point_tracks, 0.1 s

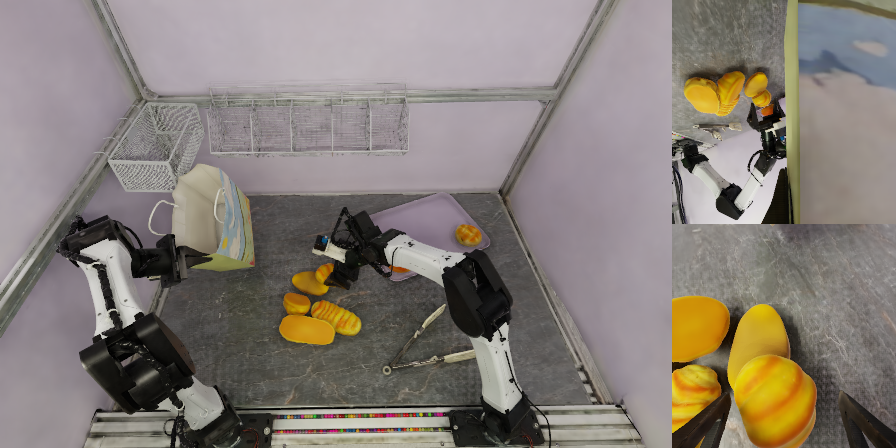R -13 131 953, -64 39 67, 19 -76 62, 90. L -299 79 752, 65 2 76, -25 -94 24, 2. Camera 881, 0 -64 -77
0: (359.9, 255.9, 0.873)
1: (327.4, 286.0, 0.919)
2: (335.2, 253.7, 0.988)
10: (147.9, 262.5, 0.661)
11: (204.2, 254.3, 0.755)
12: (205.7, 263.4, 0.749)

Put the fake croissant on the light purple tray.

0: (359.5, 260.7, 0.886)
1: (328.0, 291.0, 0.931)
2: (335.6, 258.7, 1.002)
10: (147.9, 262.5, 0.661)
11: (204.2, 254.6, 0.754)
12: (205.6, 263.1, 0.750)
